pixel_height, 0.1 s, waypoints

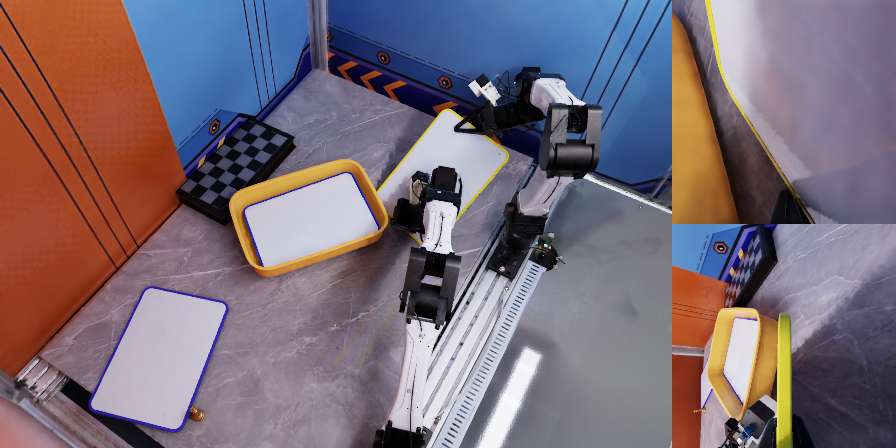R 290 1010 967, -89 45 8, 45 81 39, 6. L 130 1163 800, -50 77 40, 84 55 -1, 0. Camera 1175, -1 83 56, 100 1 0

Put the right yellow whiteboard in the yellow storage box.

R462127170498501499494 L397221015496503496500
